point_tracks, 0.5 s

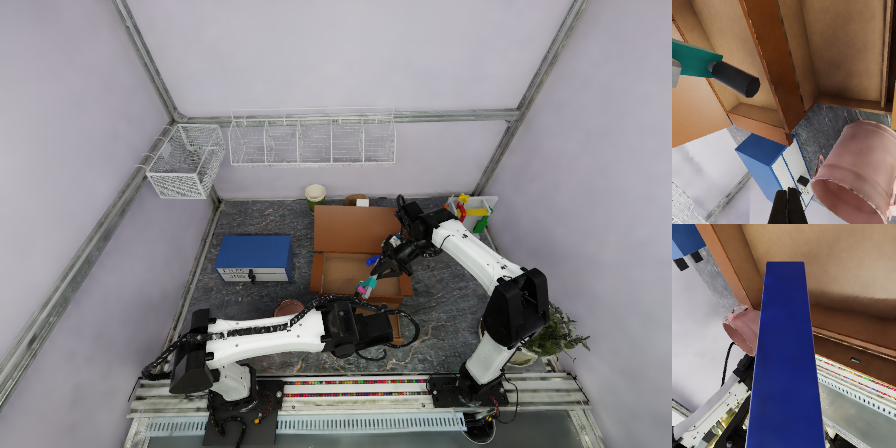R 113 142 777, -70 61 38, 71 65 28, 12. L -5 225 716, -10 -2 99, -29 96 -1, 0. Camera 888, -1 -63 -77
0: (409.7, 249.8, 0.732)
1: (372.0, 270.6, 0.773)
2: (379.5, 277.2, 0.781)
10: (339.1, 328.6, 0.596)
11: (333.0, 313.8, 0.716)
12: (335.2, 306.5, 0.716)

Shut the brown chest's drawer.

0: (436.8, 248.4, 0.709)
1: (396.0, 262.3, 0.773)
2: (400.2, 265.8, 0.782)
10: (340.7, 338.8, 0.606)
11: (339.0, 324.1, 0.726)
12: (337.4, 316.7, 0.726)
